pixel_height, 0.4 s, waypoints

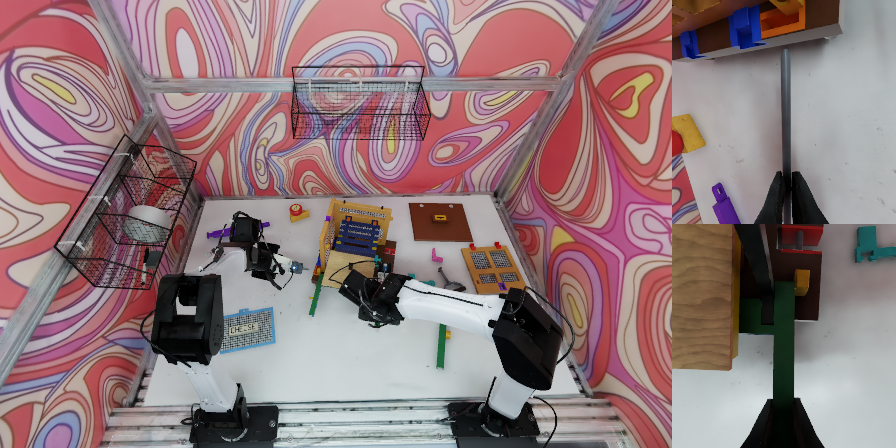R 110 823 371, 8 92 38, 98 -1 -18, 14. L -173 834 524, 35 84 42, -20 50 -84, 5. Camera 905, 0 77 63, 100 1 0

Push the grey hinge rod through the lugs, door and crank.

R378310080500503502486 L281264071500500500495
